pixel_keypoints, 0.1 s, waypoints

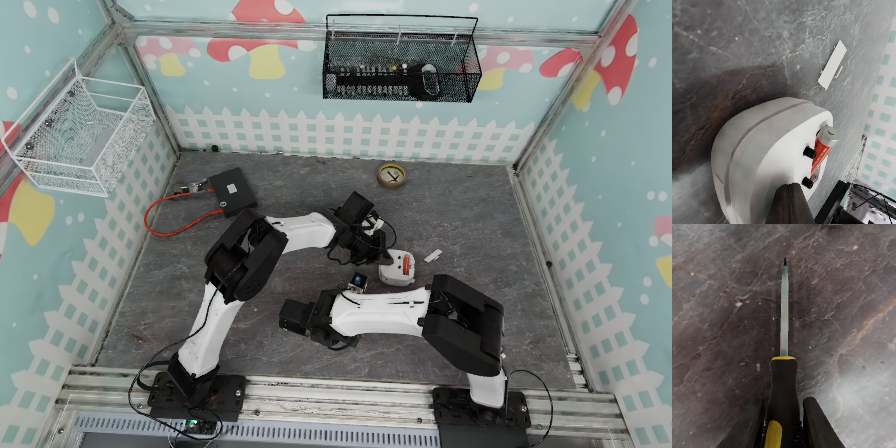R 28 227 861, 22 13 97, 89 37 -26, 23. L 137 96 940, 74 46 50, 67 -36 -65, 2. Camera 875, 2 -57 -82

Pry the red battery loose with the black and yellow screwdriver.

R502653537509633529516638537 L517534514550562515542568518
